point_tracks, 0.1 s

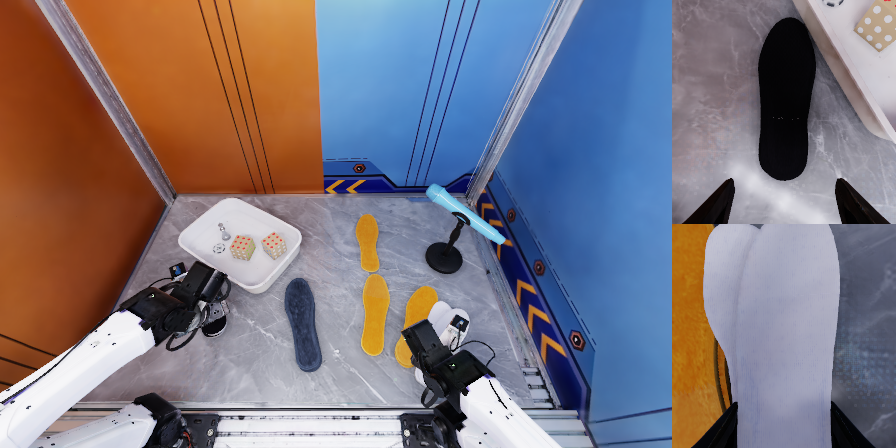R 252 329 714, 31 23 92, 81 44 -39, 56. L -326 211 703, -26 23 94, 86 -39 33, 76. Camera 788, -1 -65 -76
0: (438.1, 367.4, 0.604)
1: (423.1, 347.2, 0.729)
2: (452.2, 366.1, 0.700)
10: (192.7, 313.6, 0.591)
11: (222.3, 301.0, 0.719)
12: (182.6, 320.1, 0.688)

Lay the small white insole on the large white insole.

0: (438.4, 367.6, 0.603)
1: (430.8, 352.5, 0.721)
2: (444.3, 361.3, 0.707)
10: (192.8, 313.6, 0.591)
11: (222.3, 300.9, 0.719)
12: (182.5, 320.1, 0.687)
